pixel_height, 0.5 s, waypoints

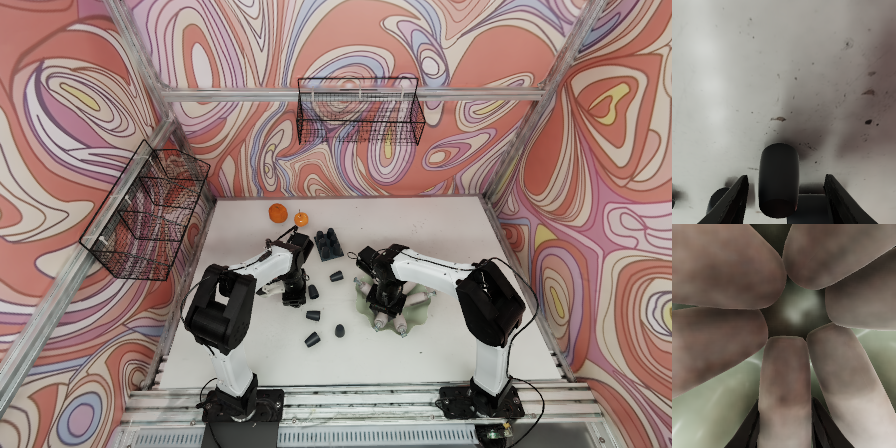R 135 852 342, -1 98 -20, 90 -8 -43, 33. L -128 863 407, 1 100 -1, -8 1 100, 56. Camera 896, 0 78 63, 100 1 0

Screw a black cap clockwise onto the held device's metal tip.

R373282135537532537467 L297298033500500501444
